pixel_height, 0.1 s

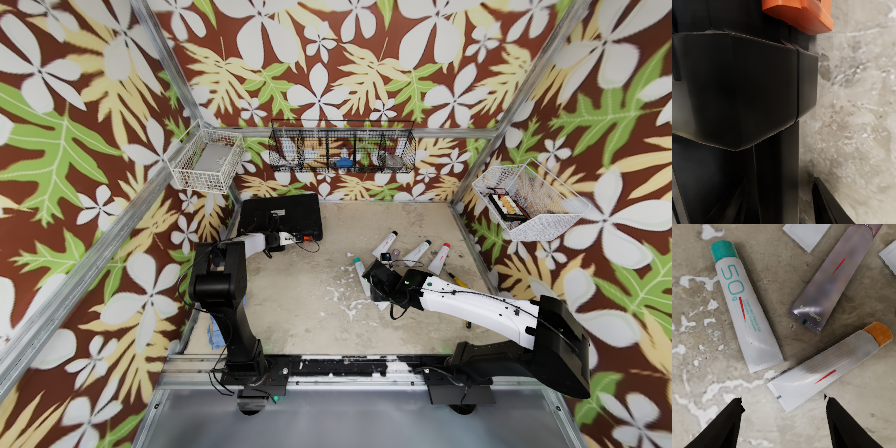R 162 699 274, -1 90 43, 100 -1 3, 59. L -238 758 520, 10 82 56, 10 56 -83, 49. Camera 797, 0 78 63, 100 0 0

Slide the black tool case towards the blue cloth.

R382288097500500500499 L282239031500497501499
